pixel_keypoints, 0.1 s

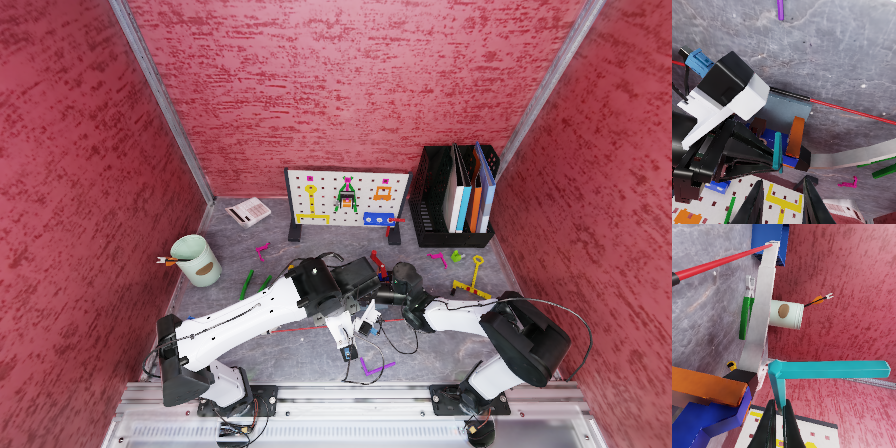R 14 187 780, -98 -1 21, -17 -55 -82, 5. L 5 204 681, 12 38 92, -94 34 -2, 30. Camera 879, 2 -63 -77

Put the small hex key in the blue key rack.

R546607500504604495502601504 L495615500493629500510620500
